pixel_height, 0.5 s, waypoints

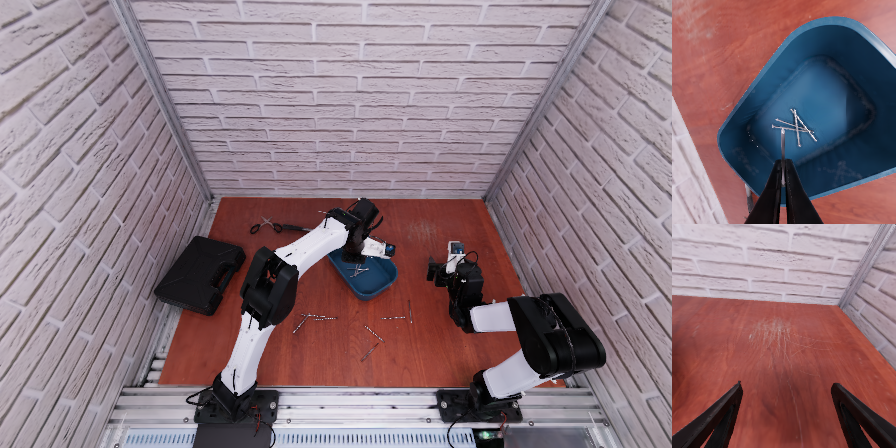R 365 791 503, 8 36 93, 99 -10 -5, 89. L 83 777 515, 22 94 26, -18 30 -94, 3. Camera 882, 1 77 64, 100 -1 0

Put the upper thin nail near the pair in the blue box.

R447261091500500500501 L360255100501499500499
